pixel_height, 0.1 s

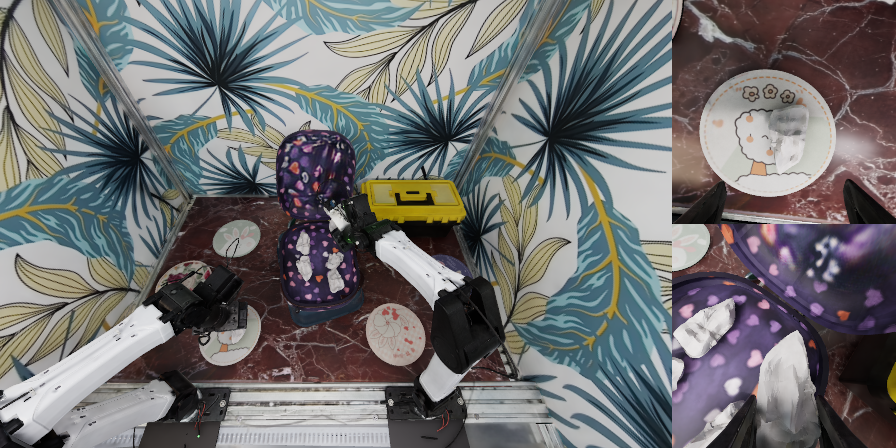R 24 632 467, -32 75 58, 76 -16 63, 44. L -283 699 217, -4 98 22, 99 1 14, 82. Camera 799, 1 78 62, 100 -1 0

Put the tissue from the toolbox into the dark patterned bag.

R333239126497492492494 L231320088503506494501
